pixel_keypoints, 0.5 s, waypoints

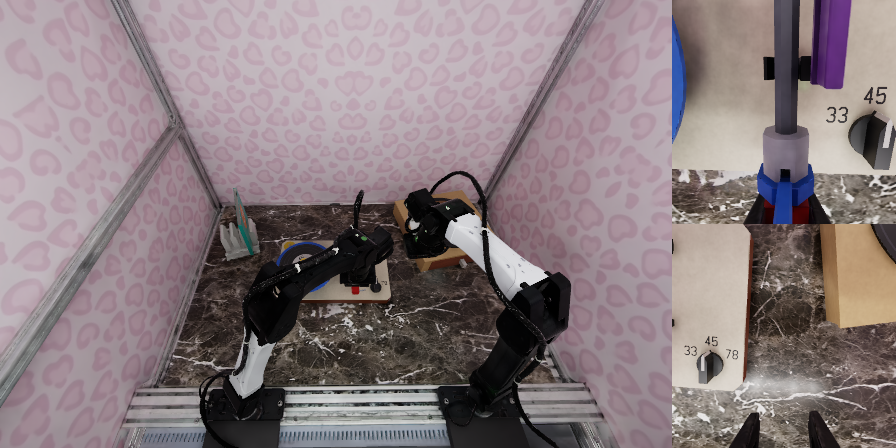R 237 89 833, -1 44 90, 100 -8 5, 29. L 60 180 869, -2 50 87, 100 1 2, 22. Camera 888, -1 -65 -76

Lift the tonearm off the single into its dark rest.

R591521500573546500586544500 L523572493525585500514586501
